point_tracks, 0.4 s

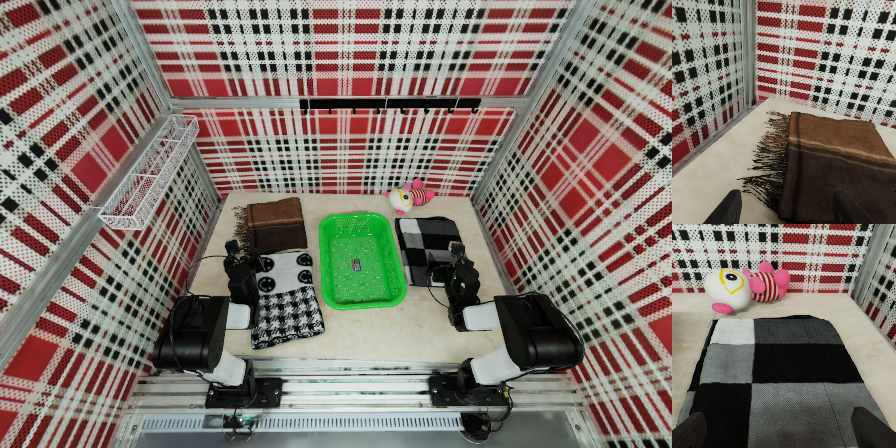R 364 110 918, 9 -58 81, 100 4 -8, 87. L -303 82 886, -32 -66 67, 94 -31 15, 55. Camera 888, 0 -64 -77
0: (453.8, 284.0, 0.821)
1: (428.3, 256.1, 0.923)
2: (461.2, 257.8, 0.914)
10: (246.3, 278.9, 0.805)
11: (253.8, 245.5, 0.892)
12: (230.8, 253.1, 0.881)

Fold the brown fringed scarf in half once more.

10: (242.6, 256.2, 0.831)
11: (255.5, 233.7, 0.939)
12: (233.9, 239.8, 0.930)
